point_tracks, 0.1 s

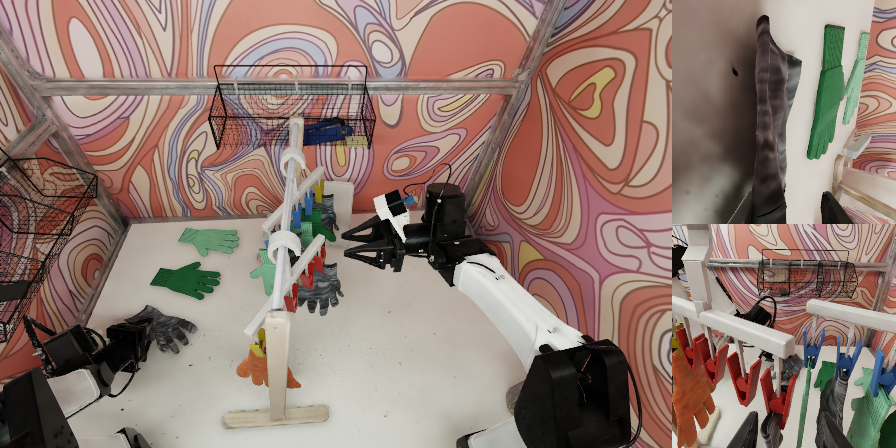R 25 38 599, -100 8 -5, -9 -73 68, 38. L -449 253 778, 8 -21 97, 10 -97 -21, 39. Camera 807, 3 -67 -74
0: (413.5, 239.3, 0.606)
1: (351.6, 256.9, 0.580)
2: (347.8, 232.7, 0.619)
10: (110.3, 360.2, 0.661)
11: (148.2, 318.2, 0.772)
12: (148.7, 340.4, 0.784)

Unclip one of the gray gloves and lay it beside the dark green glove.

0: (413.5, 239.4, 0.606)
1: (351.6, 257.1, 0.580)
2: (347.8, 232.8, 0.619)
10: (103.9, 365.9, 0.634)
11: (146.6, 330.9, 0.753)
12: (141.5, 355.9, 0.754)
